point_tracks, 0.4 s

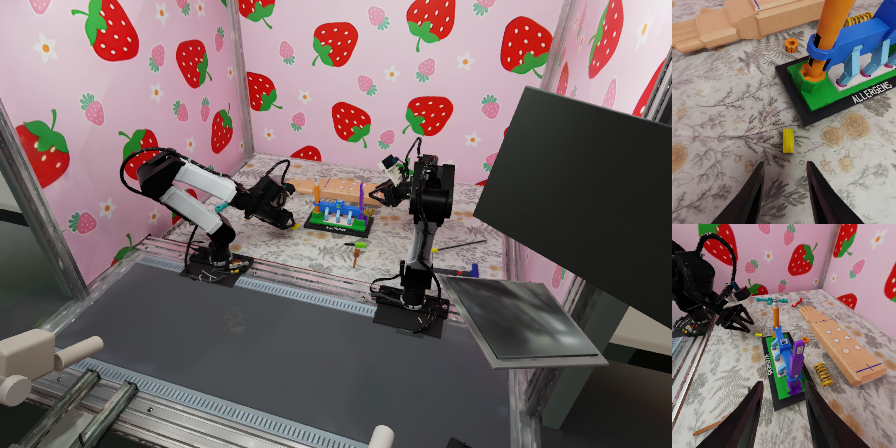R 130 -104 1346, -80 -1 61, 54 -48 69, 45. L -167 -9 1445, 44 25 86, 78 37 -51, 43. Camera 872, 0 -82 -58
0: (410.3, 190.4, 1.274)
1: (371.7, 196.1, 1.324)
2: (381.1, 187.5, 1.369)
10: (267.2, 211.6, 1.342)
11: (294.2, 224.7, 1.429)
12: (281.0, 218.0, 1.461)

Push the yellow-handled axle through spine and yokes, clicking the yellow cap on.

0: (410.3, 190.5, 1.274)
1: (371.7, 196.2, 1.324)
2: (381.2, 187.5, 1.369)
10: (267.5, 212.0, 1.343)
11: (294.7, 225.6, 1.429)
12: (281.7, 218.9, 1.462)
